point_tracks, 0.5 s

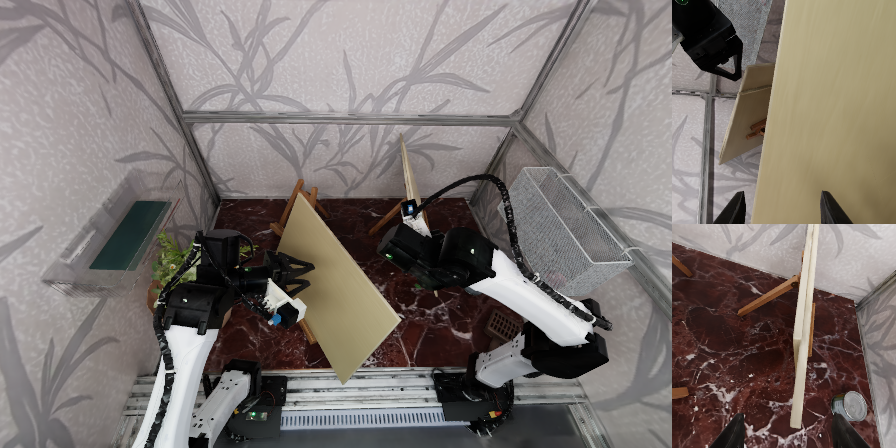R 191 42 655, 13 -24 96, 94 -27 -19, 49. L -65 111 593, 87 0 50, -26 86 45, 41. Camera 876, 2 -65 -76
0: (425.8, 260.1, 0.539)
1: (402.0, 245.2, 0.662)
2: (430.9, 237.7, 0.648)
10: (249.2, 281.4, 0.534)
11: (303.2, 286.0, 0.607)
12: (309.0, 264.3, 0.580)

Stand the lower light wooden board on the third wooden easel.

0: (413.9, 256.3, 0.560)
1: (399.6, 237.3, 0.680)
2: (428.4, 231.3, 0.657)
10: (249.1, 281.4, 0.533)
11: (303.3, 286.0, 0.607)
12: (309.0, 264.3, 0.580)
